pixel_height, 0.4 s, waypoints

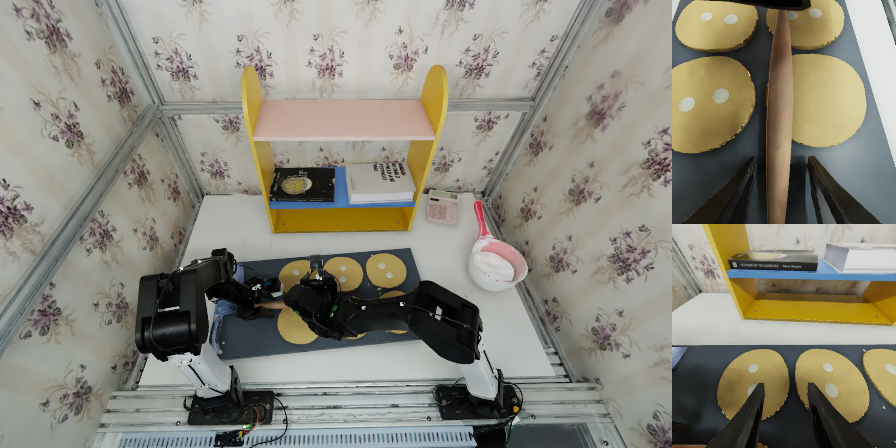R -52 769 463, -11 37 92, 99 1 11, 42. L -186 836 400, 64 76 5, 7 0 -100, 51. Camera 874, 0 76 65, 100 -1 0

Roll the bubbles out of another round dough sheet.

R318276102499502499499 L271306037500500500461
